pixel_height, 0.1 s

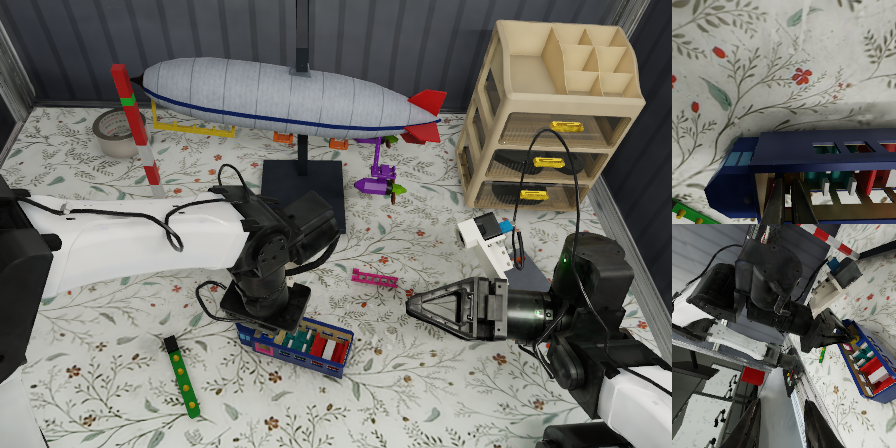R 121 509 294, -99 7 12, 11 90 41, 28. L -58 649 338, 3 100 8, 95 0 -33, 4. Camera 696, 4 78 63, 100 -5 0

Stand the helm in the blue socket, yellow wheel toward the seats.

R418306188500500500499 L270330038499500501496
